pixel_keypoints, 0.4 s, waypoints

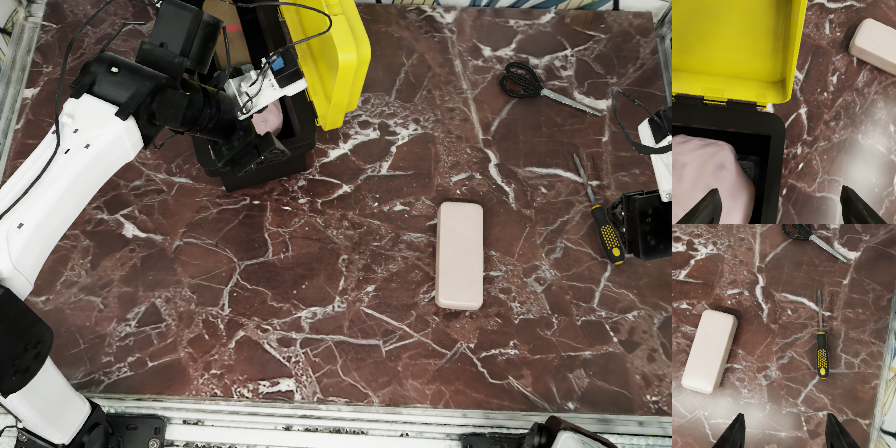R 343 -16 685, -8 -16 98, 98 -18 5, 52. L -87 -121 785, 55 6 83, 40 86 -33, 75. Camera 891, -1 -34 -94

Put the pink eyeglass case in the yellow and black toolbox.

R864504500769487500828470500 L497427488554525487525411502
